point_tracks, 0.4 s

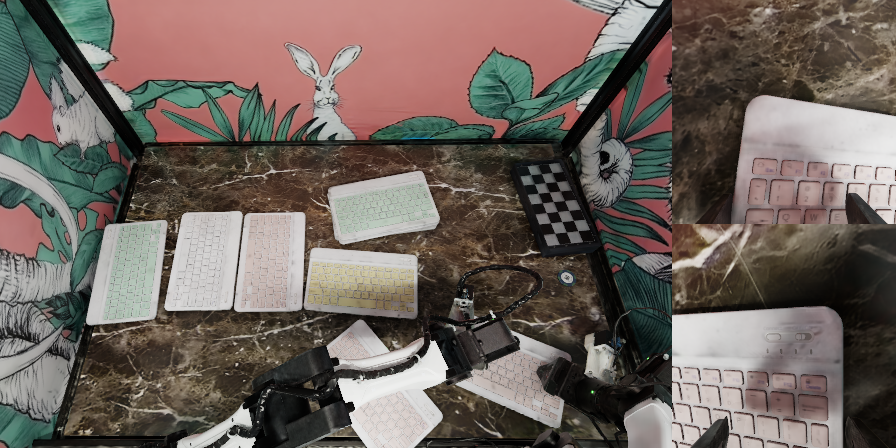R 428 304 783, -12 12 99, 85 53 4, 66. L 254 235 826, 34 9 94, 93 11 -35, 66. Camera 865, -2 -48 -88
0: (604.6, 400.1, 0.665)
1: (538.4, 369.4, 0.782)
2: (575.2, 392.1, 0.785)
10: (456.7, 350.9, 0.714)
11: (482.6, 343.3, 0.811)
12: (439.0, 334.4, 0.841)

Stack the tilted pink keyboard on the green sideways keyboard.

0: (602.9, 398.9, 0.655)
1: (532.5, 366.6, 0.767)
2: (566.6, 389.1, 0.777)
10: (465.9, 353.2, 0.692)
11: (496.9, 346.5, 0.782)
12: (451.8, 336.6, 0.819)
